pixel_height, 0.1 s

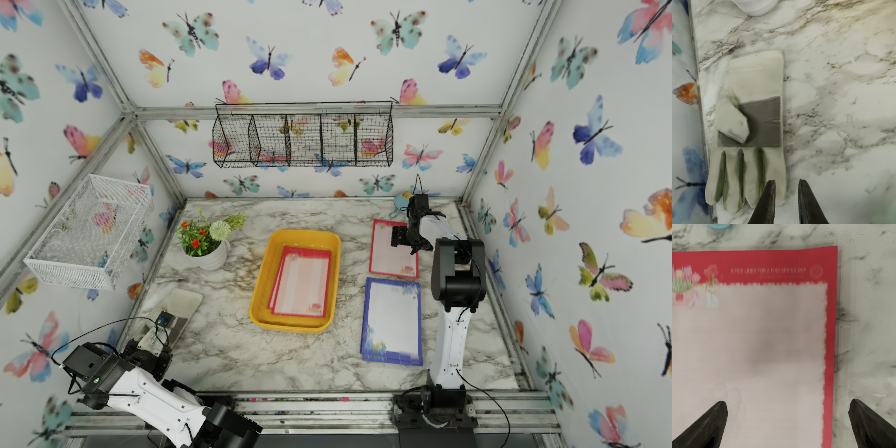R 248 862 619, 2 93 36, 99 4 -14, 92. L -442 786 247, -8 77 64, 91 32 -28, 19. Camera 901, -1 77 63, 100 1 0

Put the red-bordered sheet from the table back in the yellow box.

R408246025500501500500 L164346115500500500502
